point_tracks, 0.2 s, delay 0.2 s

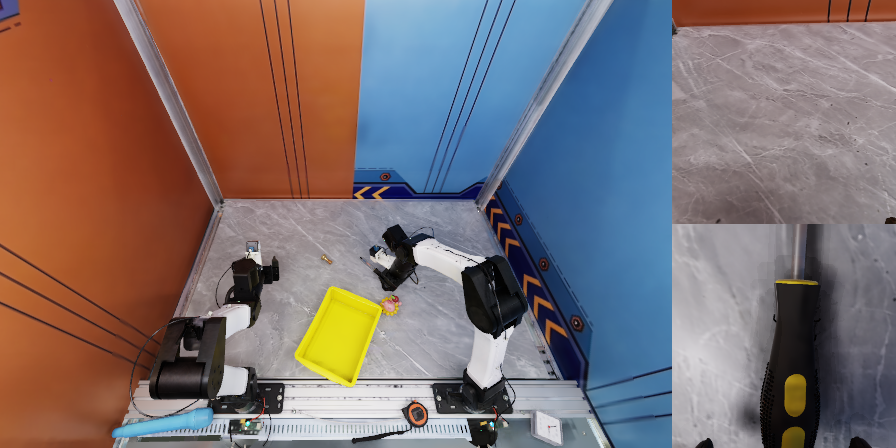R 190 198 948, -12 57 81, 72 -52 47, 63. L -257 121 920, -11 -44 89, 99 -2 11, 95. Camera 882, 0 -64 -76
0: (402.1, 266.0, 0.850)
1: (383.6, 289.1, 0.929)
2: (398.6, 274.2, 0.967)
10: (253.2, 282.9, 0.813)
11: (276.5, 259.7, 0.926)
12: (241.3, 260.8, 0.913)

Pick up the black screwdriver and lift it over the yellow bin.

0: (400.4, 266.5, 0.862)
1: (381.2, 287.4, 0.944)
2: (396.6, 273.2, 0.981)
10: (253.2, 282.8, 0.813)
11: (276.5, 259.7, 0.926)
12: (241.3, 260.7, 0.913)
